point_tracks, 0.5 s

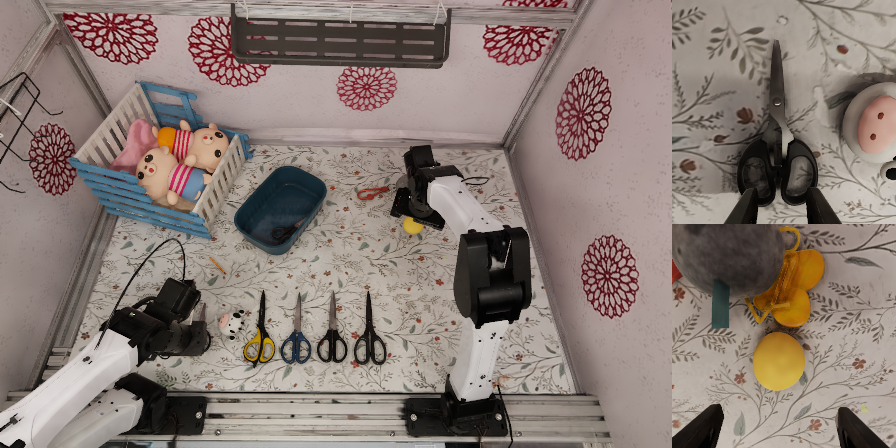R 202 -19 1002, 9 25 96, 94 30 -17, 79. L -308 252 876, 4 33 94, 100 -1 -3, 30. Camera 918, 2 -53 -85
0: (423.0, 201.3, 0.886)
1: (398.2, 210.3, 1.010)
2: (436.9, 222.1, 0.994)
10: (170.4, 336.5, 0.763)
11: (205.3, 340.3, 0.875)
12: (182.4, 340.3, 0.877)

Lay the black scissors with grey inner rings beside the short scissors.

0: (423.1, 201.2, 0.886)
1: (398.3, 210.2, 1.010)
2: (437.0, 222.0, 0.994)
10: (156.7, 352.2, 0.734)
11: (202.8, 333.5, 0.848)
12: (180.8, 333.2, 0.857)
